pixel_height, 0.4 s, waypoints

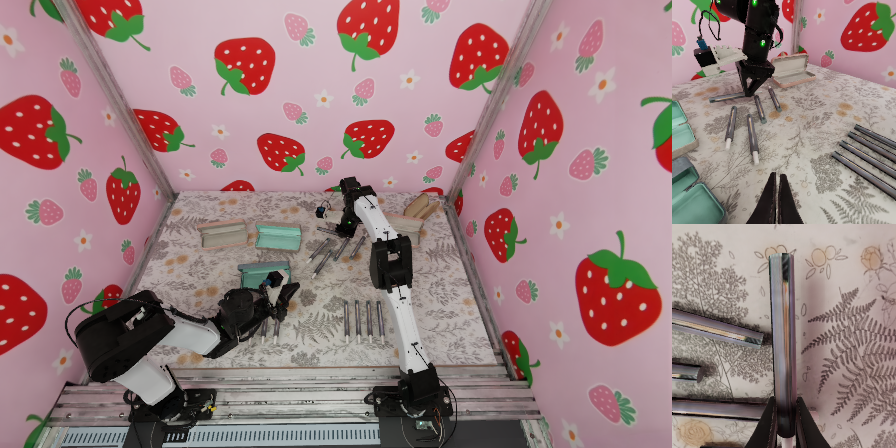R 46 854 678, -22 96 18, 30 -10 95, 15. L -96 776 416, 71 19 68, 69 -1 -72, 3. Camera 893, 2 76 65, 100 -3 0

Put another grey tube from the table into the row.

R340230089495547507485 L297286115500500500501
